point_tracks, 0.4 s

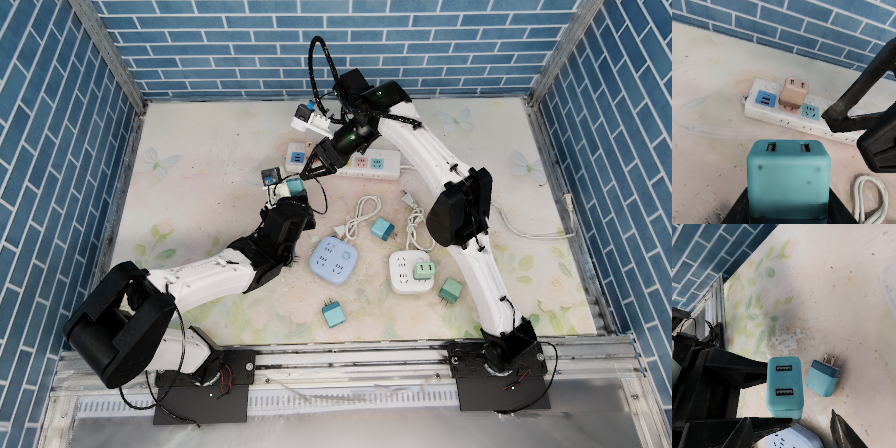R -58 -114 876, -76 53 37, 17 -40 90, 47. L -91 -61 891, 9 -62 78, 96 -16 -24, 40. Camera 901, 1 -46 -89
0: (352.0, 137.1, 0.831)
1: (305.4, 175.5, 0.845)
2: (312.4, 166.9, 0.906)
10: (284.7, 230.7, 0.797)
11: (307.7, 193.8, 0.884)
12: (282.2, 198.6, 0.898)

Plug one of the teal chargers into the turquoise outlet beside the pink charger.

0: (343.2, 144.7, 0.837)
1: (296.7, 182.4, 0.850)
2: (304.1, 173.2, 0.911)
10: (284.6, 231.2, 0.798)
11: (299.1, 196.1, 0.890)
12: (290.6, 197.7, 0.894)
